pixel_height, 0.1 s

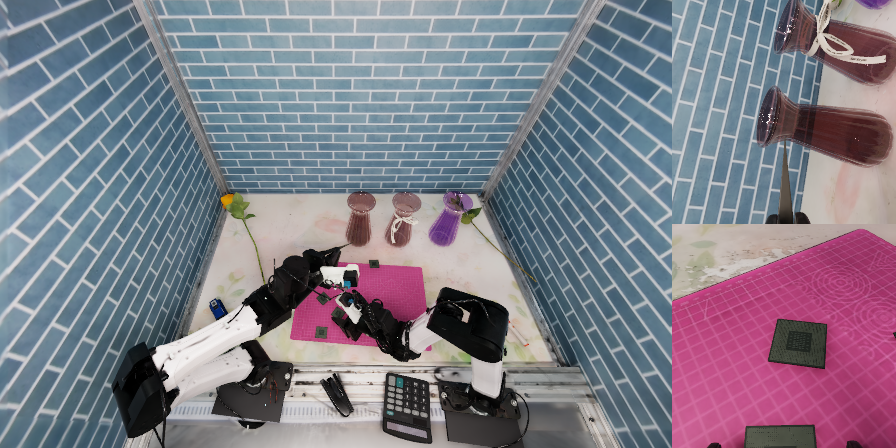R 12 865 348, -71 47 53, 60 0 80, 55. L -3 630 423, 57 19 80, 18 92 -35, 6. Camera 887, 0 77 64, 100 0 0

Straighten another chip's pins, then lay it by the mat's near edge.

R340313018500498499501 L336252256500500500494
